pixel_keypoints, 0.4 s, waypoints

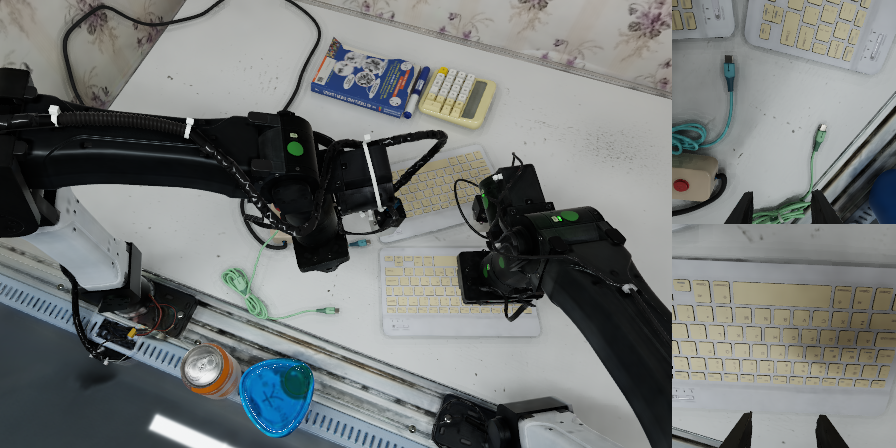R 211 94 667, -1 33 94, 100 -3 2, 42. L -14 44 655, 14 45 88, 23 85 -47, 34. Camera 722, 0 -43 -90

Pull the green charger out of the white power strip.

R613494468570523480615522479 L488370476510472478483431479
